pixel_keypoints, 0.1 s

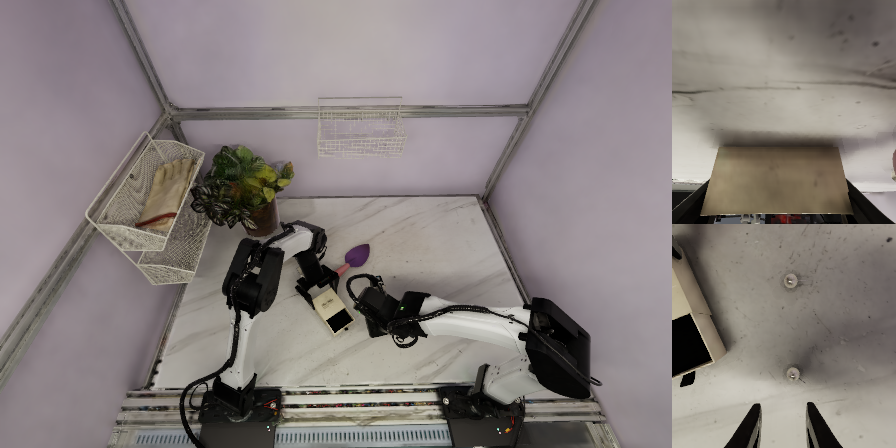R 123 272 830, -8 29 95, 98 -17 14, 30. L -39 233 918, 30 87 40, 81 -45 38, 78. Camera 888, 0 -63 -77

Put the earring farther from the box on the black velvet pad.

R554645520535648516554641516 L475565500499599498476623502
